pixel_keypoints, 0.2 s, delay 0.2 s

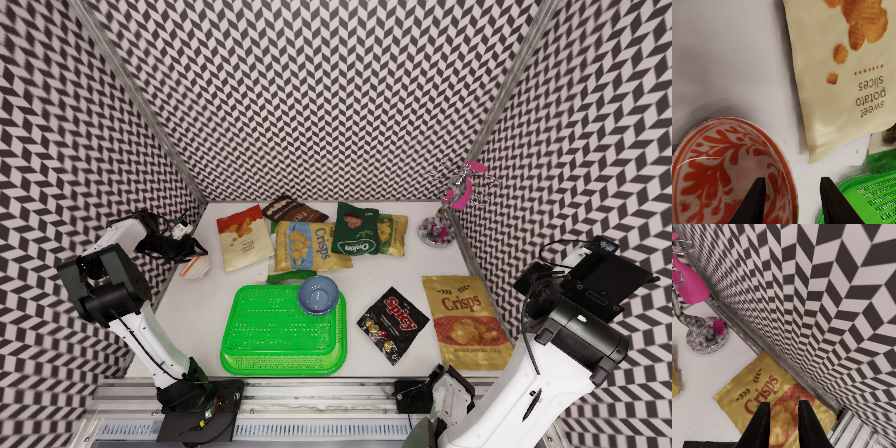R 432 116 479, 59 -7 81, 70 55 -46, 18. L -483 111 834, 41 36 84, 87 -44 -23, 38. Camera 793, -1 -64 -77

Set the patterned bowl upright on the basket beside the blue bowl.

R721613500698573503723595497 L332534502373543500359555503
